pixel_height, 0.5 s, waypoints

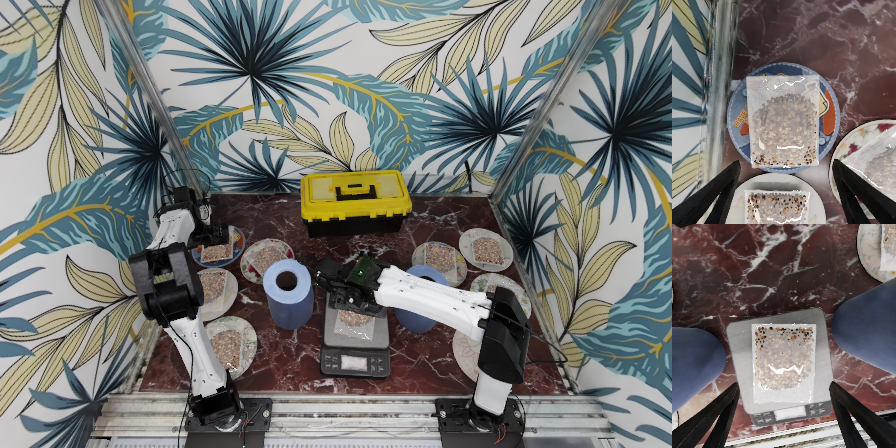R 66 748 334, 8 94 32, 98 -2 -19, 93. L -391 806 562, -3 94 33, 99 -3 17, 93. Camera 880, 1 78 62, 100 -1 0

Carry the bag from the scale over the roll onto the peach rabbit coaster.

R359302132500500500501 L212233084498497503501
